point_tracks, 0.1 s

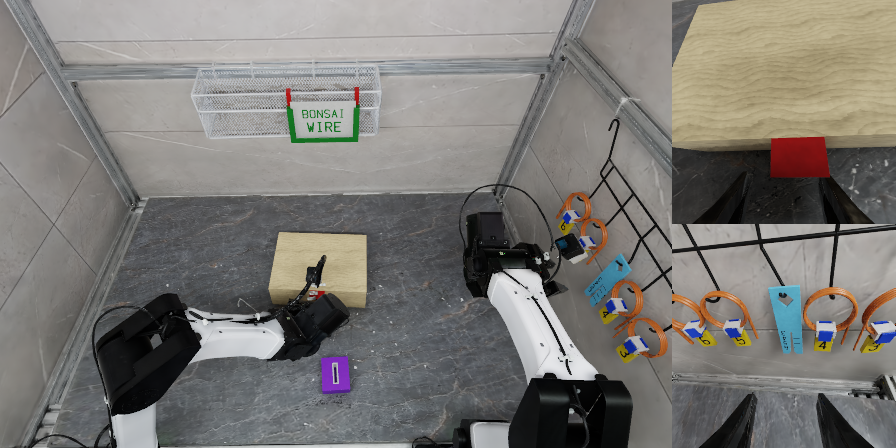R 414 101 737, 92 11 38, 14 81 -56, 51. L -58 195 918, 0 -14 99, 99 10 1, 55. Camera 885, -1 -65 -76
0: (506.8, 273.1, 0.691)
1: (545.8, 260.7, 0.757)
2: (562.8, 294.0, 0.717)
10: (307.9, 327.2, 0.799)
11: (327.4, 308.2, 0.918)
12: (295.8, 305.1, 0.917)

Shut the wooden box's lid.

0: (507.0, 273.2, 0.691)
1: (545.9, 260.8, 0.757)
2: (563.0, 294.0, 0.717)
10: (310.6, 321.1, 0.796)
11: (331.9, 298.9, 0.912)
12: (299.6, 297.1, 0.914)
